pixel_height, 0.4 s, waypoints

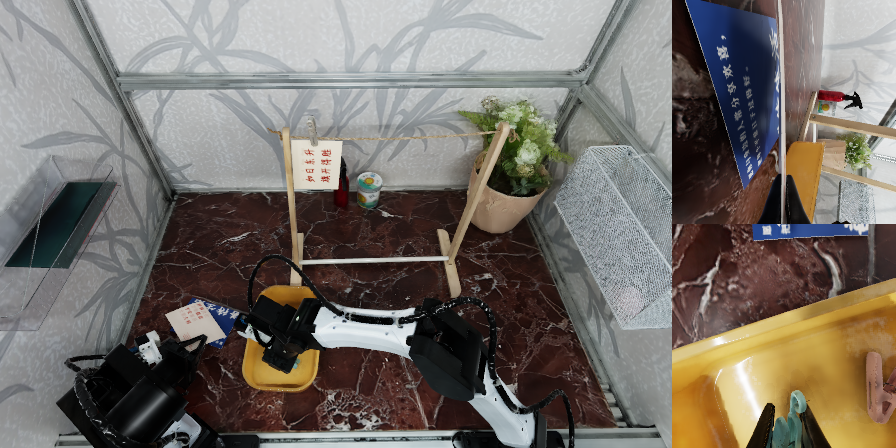R -134 847 321, -35 93 14, 37 0 93, 20. L -310 838 346, 39 37 85, 15 -93 34, 1. Camera 886, 0 77 64, 100 0 0

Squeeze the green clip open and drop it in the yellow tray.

R278352040500500500498 L203340049501502496499
